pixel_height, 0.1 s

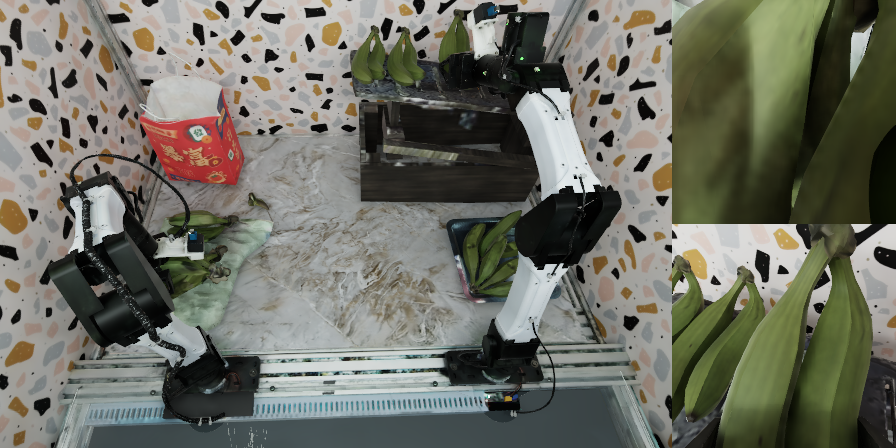R 267 464 737, -32 41 85, 94 5 33, 74. L -357 718 342, 22 96 -18, 23 -23 -95, 60. Camera 851, 0 83 56, 100 0 0

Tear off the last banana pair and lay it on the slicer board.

R450065370490507508493 L153293108480500508494
